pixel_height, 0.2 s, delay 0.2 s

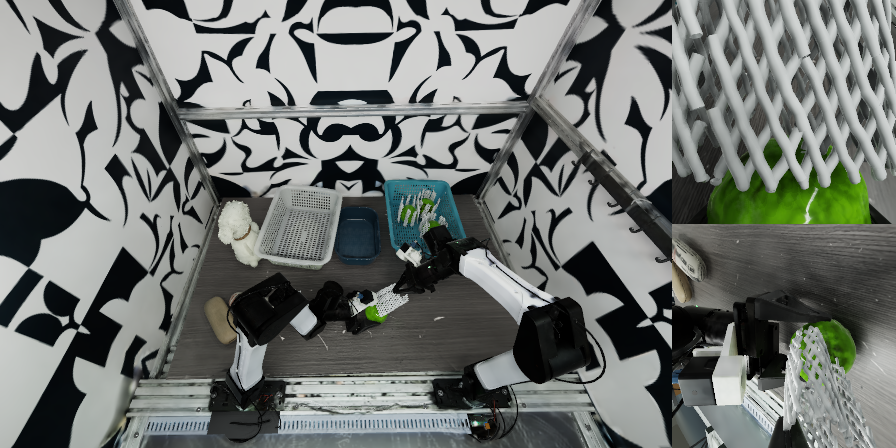R 174 759 369, -68 73 -8, 72 69 11, 2. L 116 876 348, 92 37 13, 15 -2 -99, 67. Camera 907, 0 78 63, 100 0 0

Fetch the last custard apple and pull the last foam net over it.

R392289153497499498498 L374311038502500498489
